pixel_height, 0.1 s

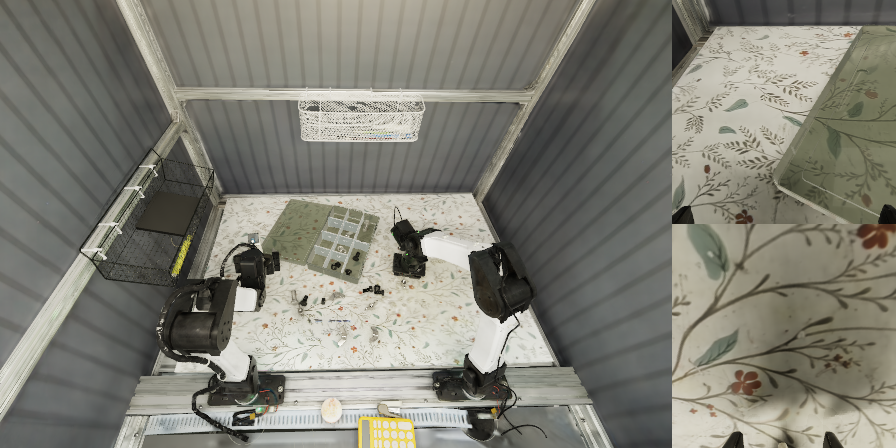R 242 853 474, 3 99 13, 98 0 -18, 40. L -265 797 523, -20 42 89, 98 9 18, 94. Camera 877, 0 77 64, 100 0 0

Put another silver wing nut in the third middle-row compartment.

R404276021499499500501 L258253081500500500500
